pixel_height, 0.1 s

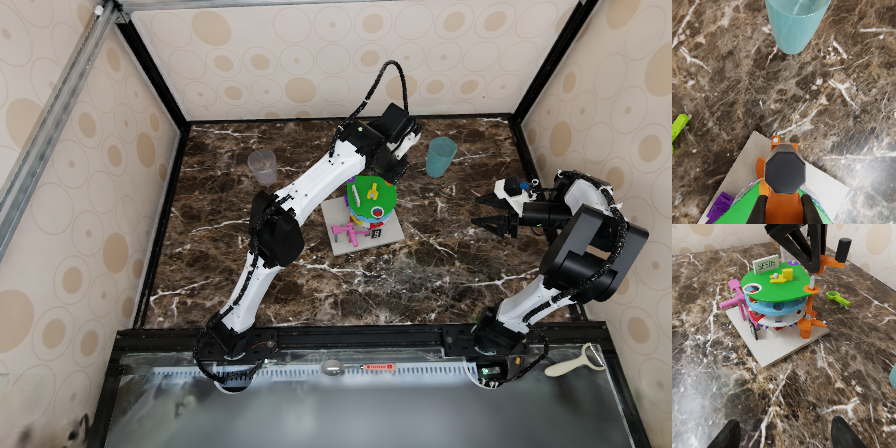R 330 743 429, -87 38 32, 34 0 94, 58. L 134 740 548, 38 86 34, 69 -2 -72, 19. Camera 923, -2 88 47, 100 2 0

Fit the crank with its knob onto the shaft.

R479211179500500500501 L392172178498499502481
